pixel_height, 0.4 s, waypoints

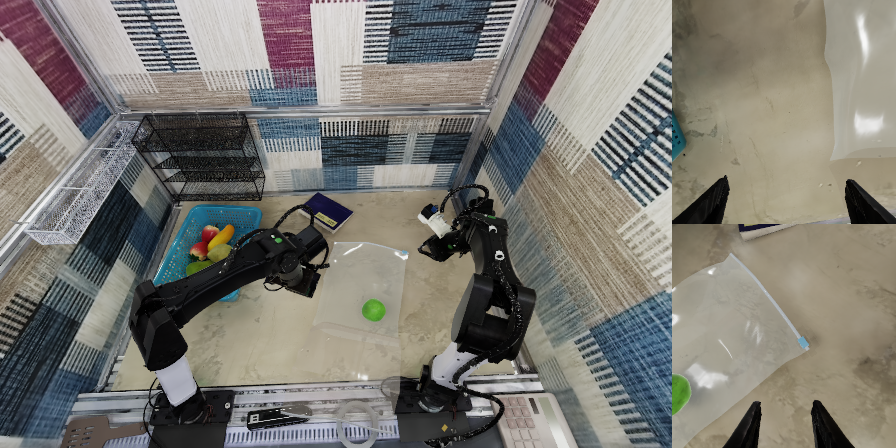R 252 727 483, -46 79 40, 77 13 63, 36. L -127 731 366, -3 98 20, 94 10 -32, 82. Camera 883, -2 79 62, 100 2 0

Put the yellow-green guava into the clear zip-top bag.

R426246156500500500501 L241271155486518511501
